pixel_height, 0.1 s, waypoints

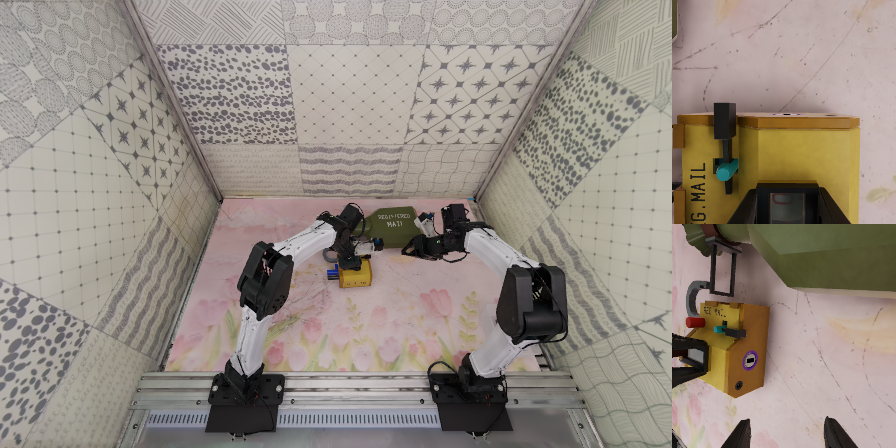R 245 756 498, -60 76 25, 80 58 17, 43. L 71 798 482, 39 92 4, 8 1 -100, 34. Camera 882, 0 77 63, 100 0 0

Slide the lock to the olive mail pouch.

R410253127500501498499 L356262081500499499466
